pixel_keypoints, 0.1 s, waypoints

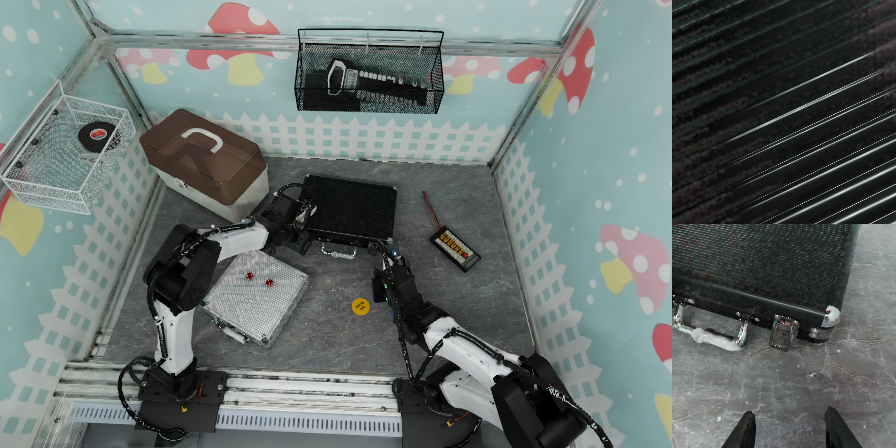R 129 123 934, -15 -38 91, 98 -14 10, 40. L -107 36 1071, 27 9 96, 82 50 -27, 72. Camera 945, 2 -53 -85

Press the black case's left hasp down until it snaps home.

R563608500537572500559567500 L449516503473532506454511500
